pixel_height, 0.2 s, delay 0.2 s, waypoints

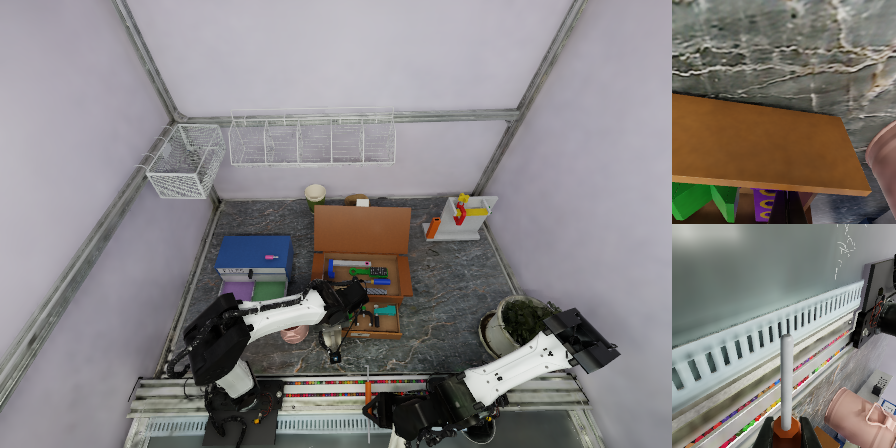R 76 821 69, -70 71 5, -71 -70 3, 14. L -27 832 301, -5 97 25, -99 -1 -15, 0. Camera 888, -1 77 63, 100 1 0

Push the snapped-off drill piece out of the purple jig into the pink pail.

R369411066500500499486 L330327062494494499500
